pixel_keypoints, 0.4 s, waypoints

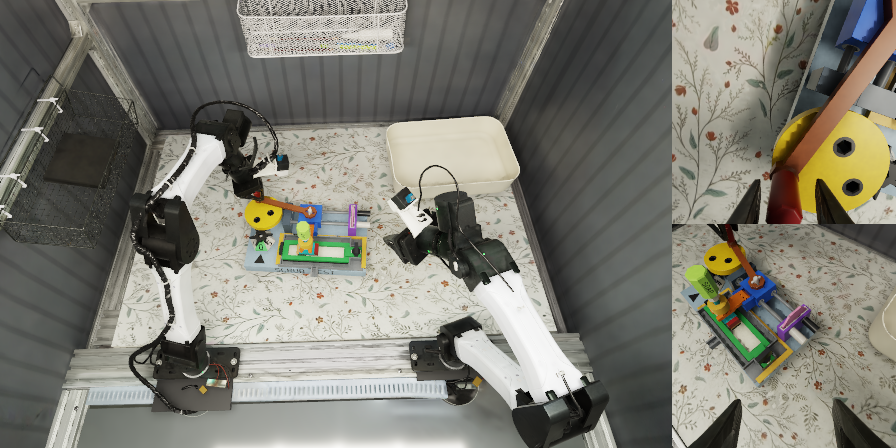R 137 16 843, -51 -15 84, 73 -60 33, 64. L -207 -85 1022, 25 43 87, 26 83 -49, 34. Camera 959, -3 -50 -86

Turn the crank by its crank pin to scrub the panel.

R602527500548529499575493501 L402415505422464507420444503
